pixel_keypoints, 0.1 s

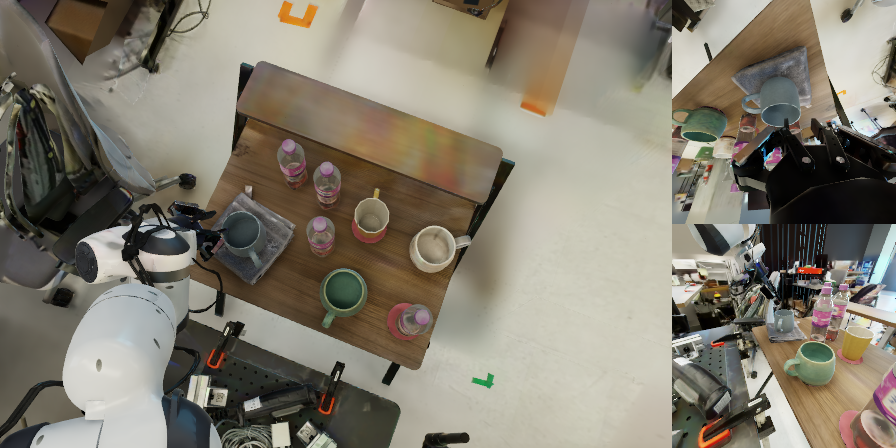R -260 -1 1144, 42 -17 89, -60 -79 12, 44. Camera 1264, 0 -24 -97

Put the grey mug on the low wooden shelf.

R344512512388511512374480511
